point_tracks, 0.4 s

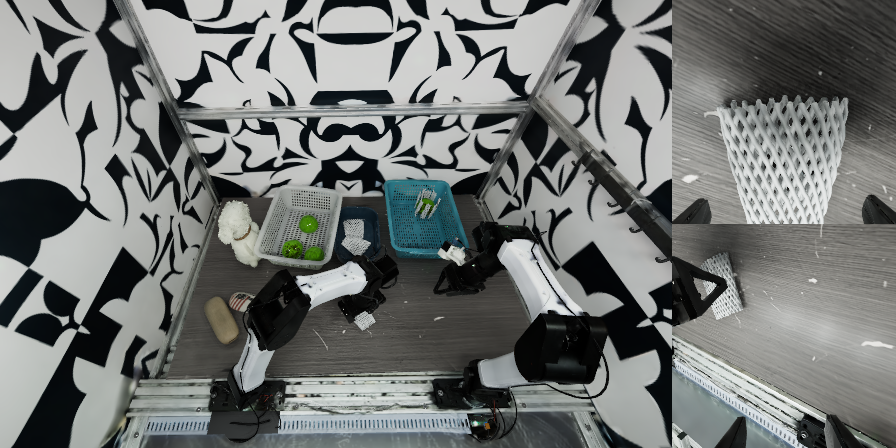R 300 187 791, -50 60 62, 86 22 47, 47. L 78 270 887, 1 62 78, 86 -41 31, 81. Camera 907, 0 -63 -78
0: (478.6, 269.4, 0.716)
1: (435.4, 289.8, 0.775)
2: (451.7, 292.4, 0.806)
10: (363.3, 293.8, 0.793)
11: (374.1, 302.4, 0.902)
12: (347.3, 318.6, 0.871)

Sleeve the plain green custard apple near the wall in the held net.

0: (478.6, 269.4, 0.716)
1: (435.2, 289.7, 0.775)
2: (451.8, 292.4, 0.807)
10: (362.3, 297.8, 0.814)
11: (372.8, 306.0, 0.923)
12: (346.8, 322.1, 0.891)
